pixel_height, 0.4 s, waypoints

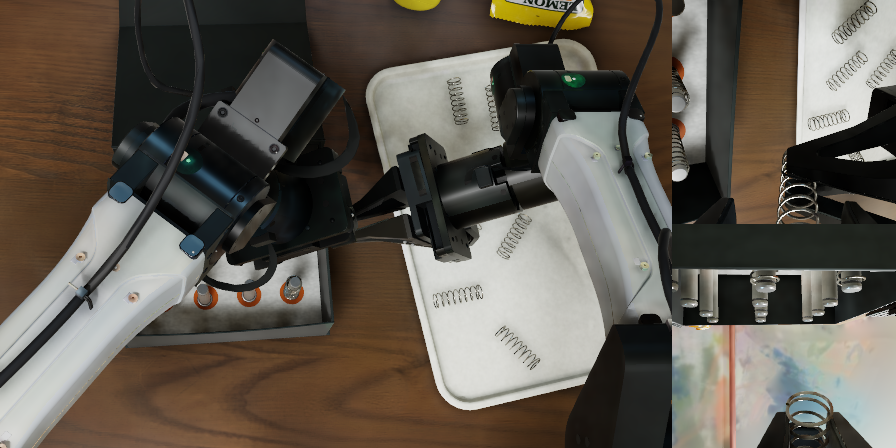R 91 727 180, -85 49 -18, 20 -1 -98, 14. L 66 705 176, 48 87 9, 85 -49 18, 39. Camera 872, 10 96 24, 99 -11 0

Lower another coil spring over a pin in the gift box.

R351227145500500500516 L327223170500499500461
